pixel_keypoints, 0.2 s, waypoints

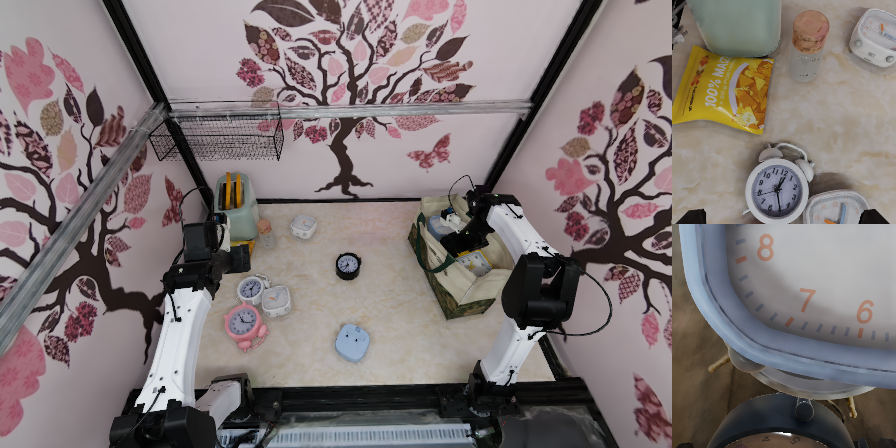R 375 88 896, -10 55 83, 92 -26 28, 83. L -278 84 767, -6 -6 100, 100 -7 5, 70. Camera 891, -1 -64 -77

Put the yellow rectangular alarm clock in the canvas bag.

R638511495609547500628536492 L381560500416544500380548500
